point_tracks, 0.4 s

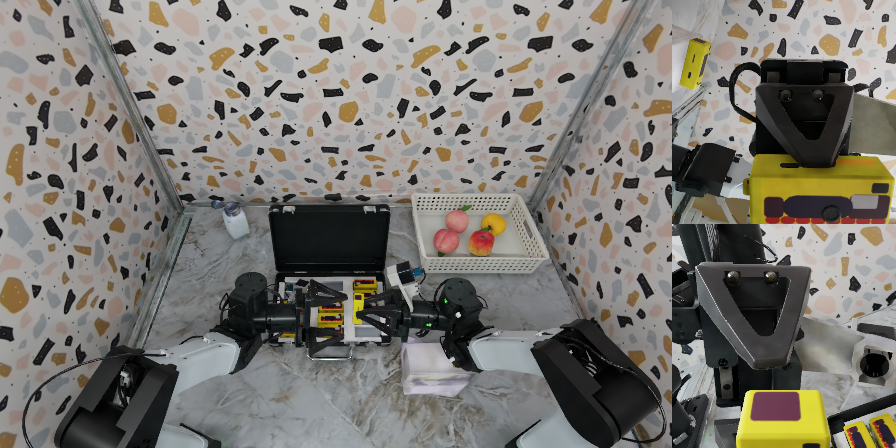R 54 173 750, -100 -7 6, 8 -46 89, 24. L 7 187 751, 99 1 12, 6 -90 -42, 94. Camera 873, 0 -67 -74
0: (423.2, 314.8, 0.743)
1: (362.8, 317.3, 0.730)
2: (363.2, 302.7, 0.770)
10: (279.1, 318.1, 0.737)
11: (341.1, 293.6, 0.727)
12: (337.5, 338.6, 0.775)

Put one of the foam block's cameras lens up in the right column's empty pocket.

0: (423.2, 314.8, 0.743)
1: (362.9, 315.5, 0.735)
2: (363.2, 304.3, 0.765)
10: (291.7, 311.7, 0.735)
11: (353.6, 286.4, 0.723)
12: (350.1, 331.2, 0.775)
